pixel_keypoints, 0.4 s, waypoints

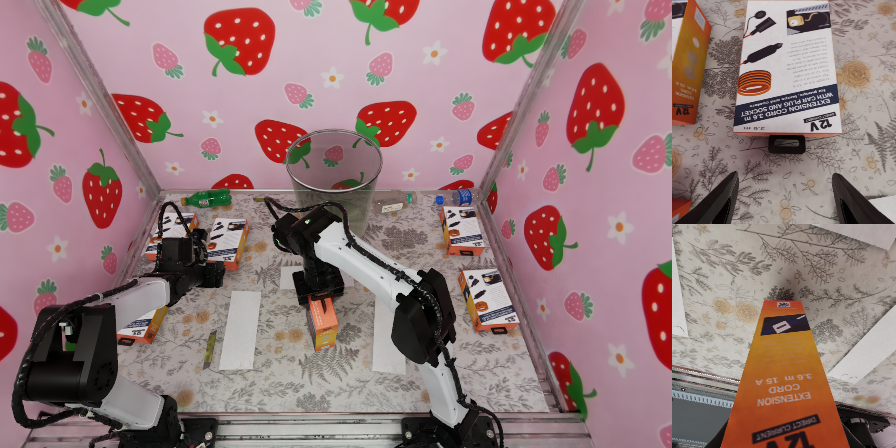R -39 181 785, -1 74 68, 96 -18 21, 50. L -351 127 948, 4 -1 100, 100 5 -4, 72. Camera 885, 0 -63 -77

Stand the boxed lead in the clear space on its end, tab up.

R478574544460634530505617534 L354578500390569500359566500
